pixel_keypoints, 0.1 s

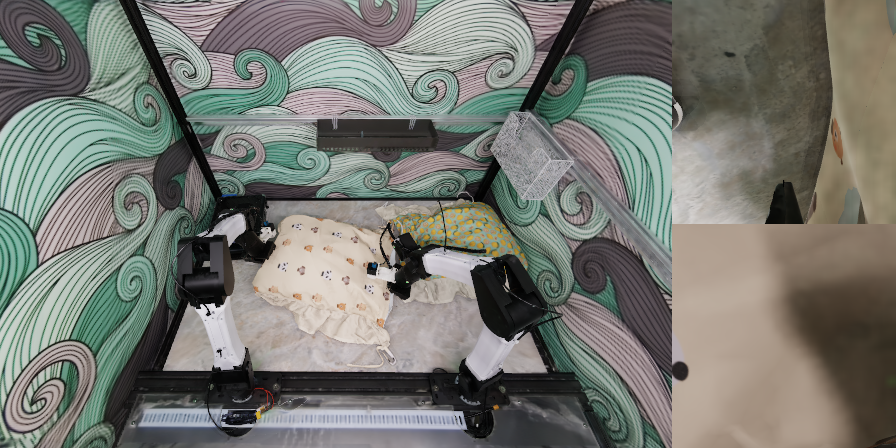R 177 223 921, -33 57 76, 28 -70 65, 0. L -235 135 962, 27 61 75, 94 0 -34, 0. Camera 866, -1 -66 -75

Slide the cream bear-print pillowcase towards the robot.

R571585471548610472549602473 L415539459437569461431568462
